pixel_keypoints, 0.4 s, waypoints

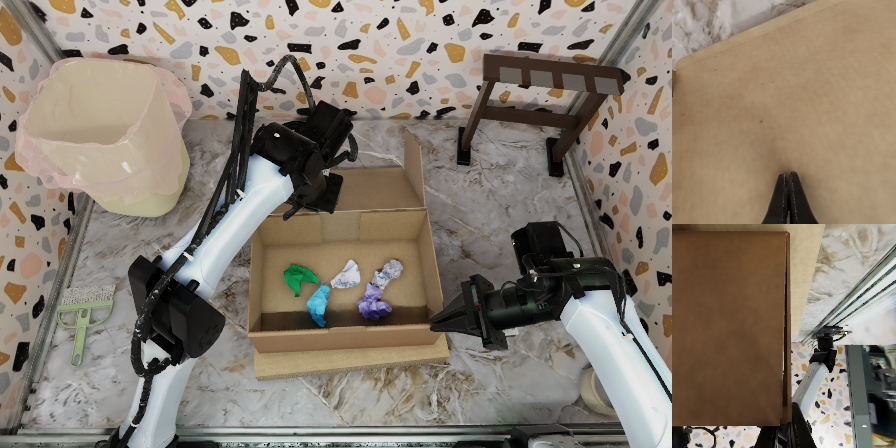R 161 157 686, -79 33 52, 5 88 -48, 8. L -38 -46 812, 7 19 98, 95 28 -13, 0. Camera 850, 0 -48 -87

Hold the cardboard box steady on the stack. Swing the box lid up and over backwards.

R678621502601639501603657506 L472438493487470492477466493
